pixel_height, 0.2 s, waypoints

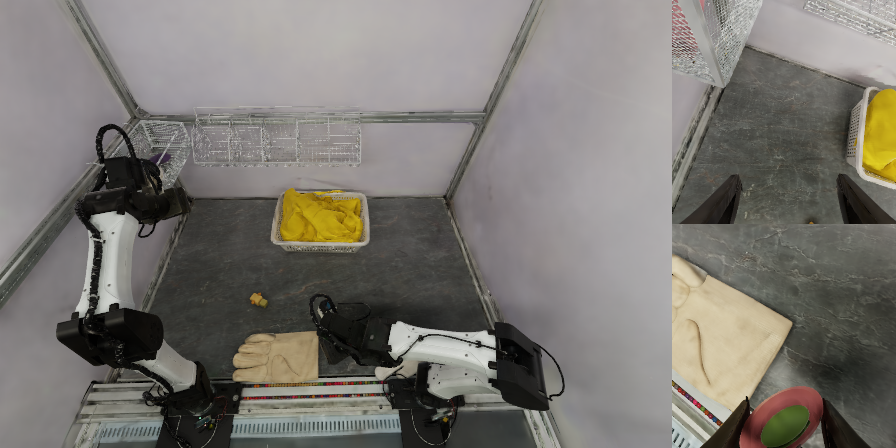R -4 802 227, -39 89 26, 82 20 53, 49. L -436 567 522, -2 74 67, 95 -20 26, 70. Camera 879, 1 77 63, 100 -1 0

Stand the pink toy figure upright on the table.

R320314106533492523458 L197227262479474483501
